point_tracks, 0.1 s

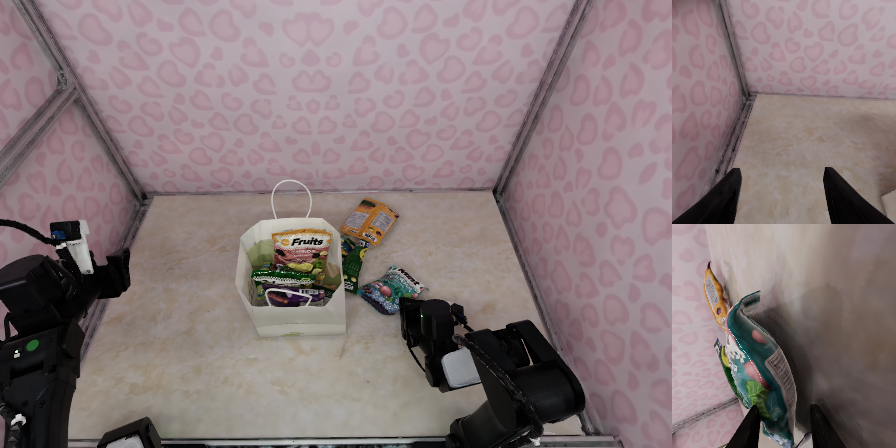R 169 206 936, -23 -29 93, 14 93 33, 35. L -432 60 712, -8 -49 87, 100 -8 5, 64. Camera 880, -1 -64 -77
0: (426.3, 334.3, 0.824)
1: (403.3, 297.4, 0.927)
2: (405.2, 316.7, 0.945)
10: (73.9, 297.5, 0.608)
11: (129.8, 254.0, 0.715)
12: (84.0, 257.7, 0.710)

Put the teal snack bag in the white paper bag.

0: (424.7, 331.9, 0.826)
1: (401.7, 294.9, 0.927)
2: (403.6, 314.3, 0.946)
10: (73.9, 297.4, 0.608)
11: (129.7, 253.9, 0.714)
12: (84.1, 257.6, 0.710)
